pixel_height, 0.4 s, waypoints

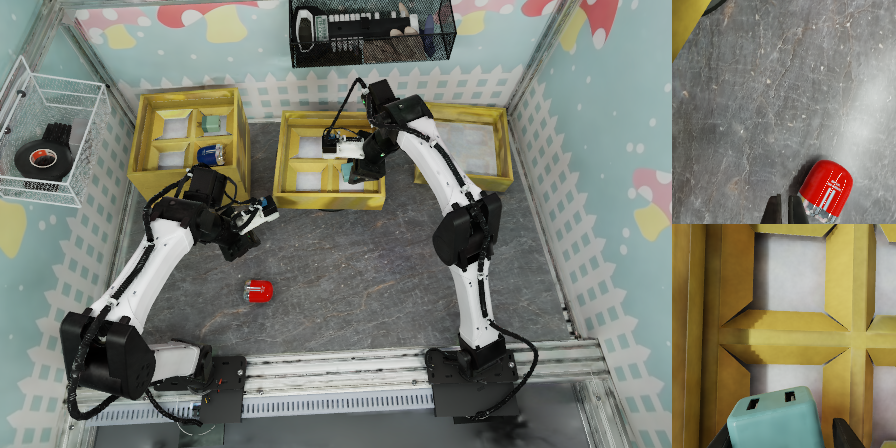R 38 793 546, -45 89 6, 0 -7 100, 45. L -186 823 376, 41 89 18, 49 -5 -87, 2. Camera 979, 0 89 45, 100 0 0

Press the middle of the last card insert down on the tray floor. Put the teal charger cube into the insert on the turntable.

R352175155496503495486 L246259135506535497501
